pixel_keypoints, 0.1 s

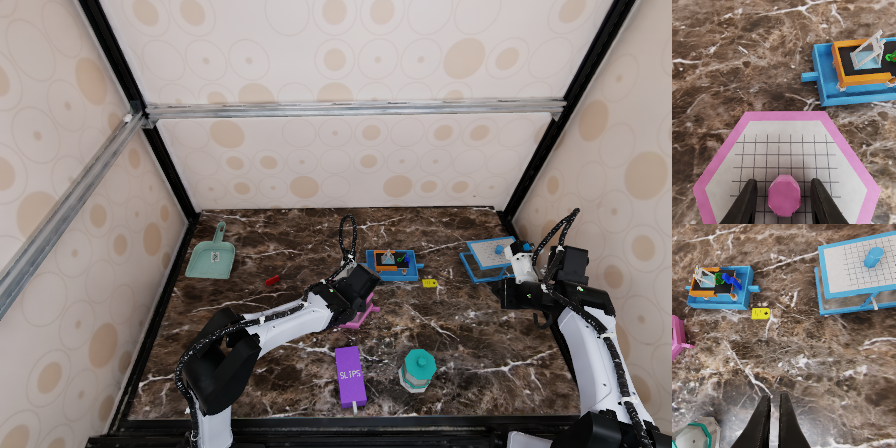R 388 157 812, -21 8 97, 98 4 21, 8. L 30 178 917, 6 -2 100, 99 9 -6, 36. Camera 907, -1 -67 -74

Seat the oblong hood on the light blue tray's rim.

R700605514651594509672594516 L509615497523599497500596498
